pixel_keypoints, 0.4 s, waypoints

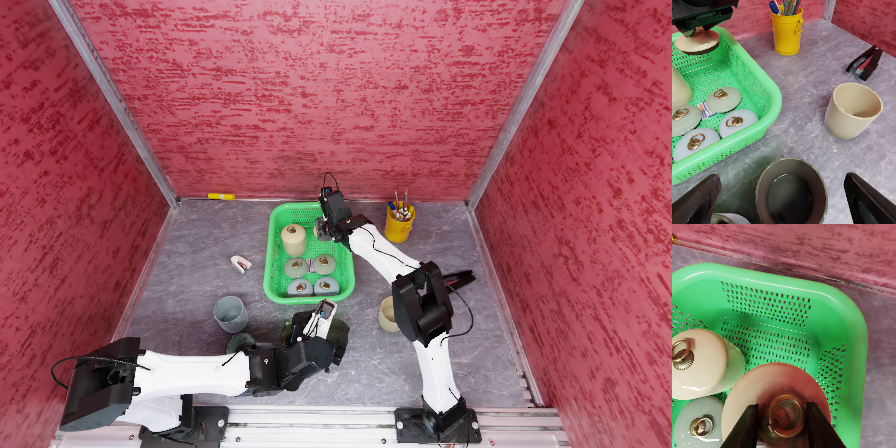R -25 5 982, -23 -4 97, 95 -21 22, 30. L -17 246 783, 43 -31 85, 87 40 -30, 88. Camera 923, 1 -62 -78

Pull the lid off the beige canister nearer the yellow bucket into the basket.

R492510574483508572495506564 L467694497512663496472630498
